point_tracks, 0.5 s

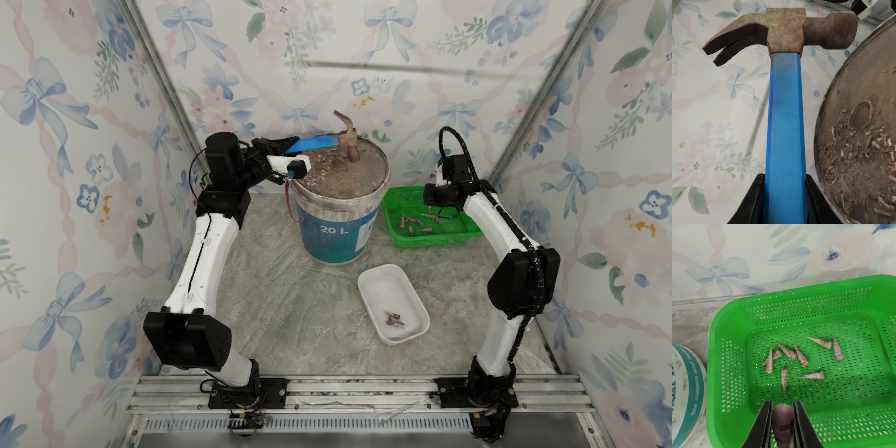R 316 -90 927, -5 -4 100, 100 8 5, 14. L -98 -186 672, 69 -55 47, 19 76 62, 25. Camera 884, 1 -63 -78
0: (447.1, 194.7, 0.807)
1: (426.0, 196.6, 0.926)
2: (435.9, 197.5, 0.928)
10: (254.5, 169.9, 0.615)
11: (298.0, 155.4, 0.686)
12: (292.9, 138.2, 0.658)

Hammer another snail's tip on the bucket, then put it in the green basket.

0: (442.8, 202.8, 0.904)
1: (427.2, 209.6, 1.023)
2: (432.4, 208.4, 1.024)
10: (254.5, 169.8, 0.615)
11: (296.6, 150.8, 0.678)
12: (294.3, 143.1, 0.666)
